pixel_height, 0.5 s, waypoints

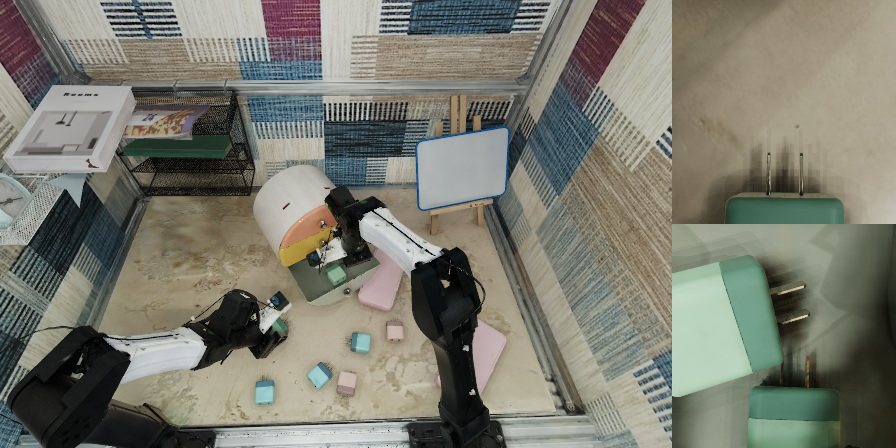R 35 795 535, -6 97 25, -38 -26 89, 50. L -149 870 360, 49 77 41, 65 0 -76, 51. Camera 889, 0 78 63, 100 0 0

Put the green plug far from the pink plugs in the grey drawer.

R347244182488537536499 L268337024492501506469
